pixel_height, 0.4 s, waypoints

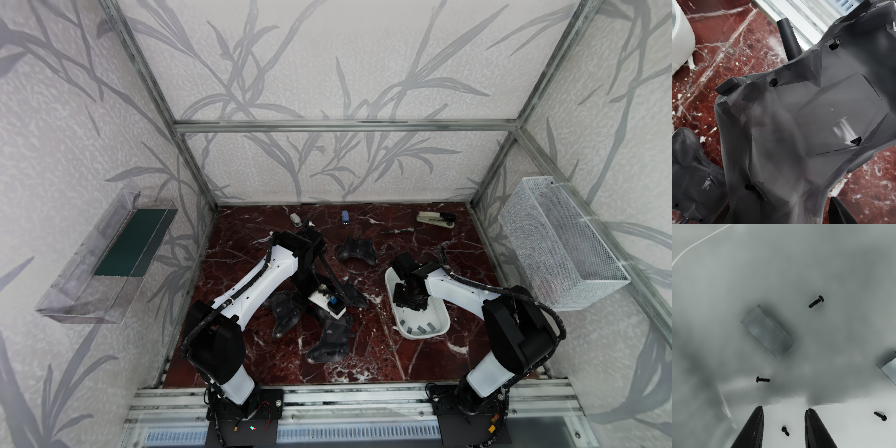R 235 886 361, 2 99 13, 97 2 -24, 24. L -28 738 278, 41 85 -34, -66 2 -75, 52. Camera 912, 0 79 62, 100 0 0

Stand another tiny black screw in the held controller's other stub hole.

R404307025504467499501 L325311174500500500459
